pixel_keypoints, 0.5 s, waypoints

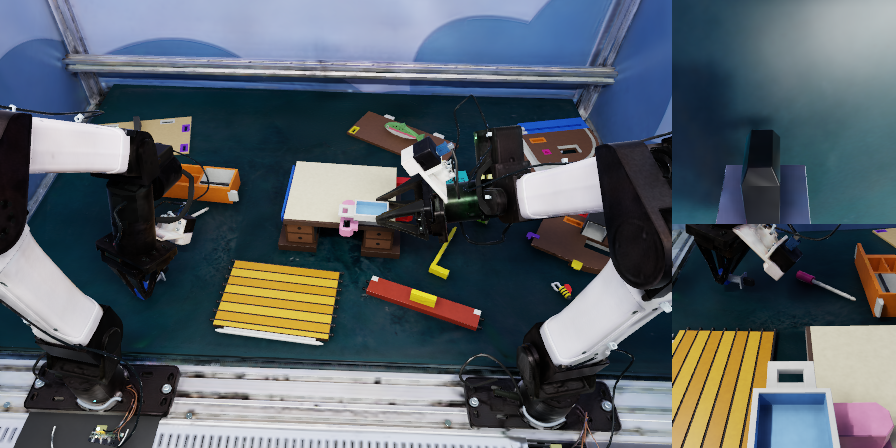R 77 -21 767, -97 11 24, 9 -72 69, 34. L -308 102 795, -12 82 56, 88 35 -33, 16. Camera 686, 0 -68 -74

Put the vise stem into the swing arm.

R629466500549486515550473485 L302474465308572476302561474
